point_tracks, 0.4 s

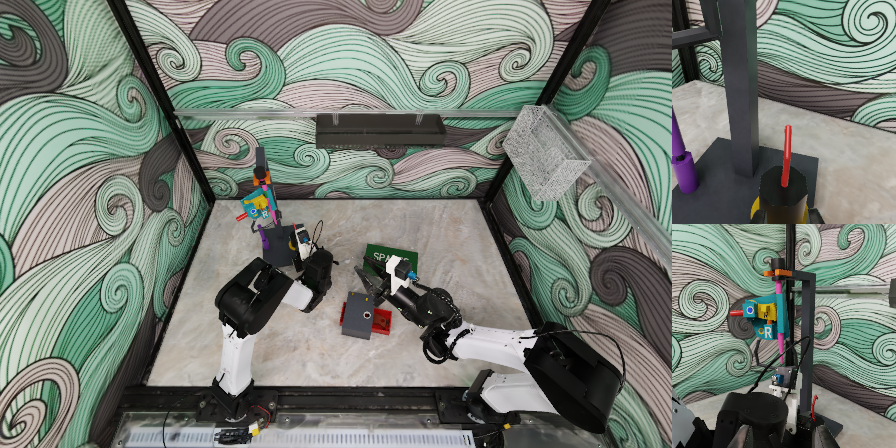R 66 99 707, -76 -62 19, 62 -60 50, 33. L -113 56 948, -40 -63 67, 91 -35 22, 22. Camera 879, 0 -64 -77
0: (403.3, 298.1, 0.683)
1: (356.9, 272.4, 0.693)
2: (369.6, 257.5, 0.720)
10: (314.1, 268.3, 0.868)
11: (307.2, 239.0, 0.953)
12: (295.0, 243.7, 0.944)

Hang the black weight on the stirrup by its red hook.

10: (314.2, 270.2, 0.872)
11: (307.7, 241.9, 0.960)
12: (295.2, 246.2, 0.949)
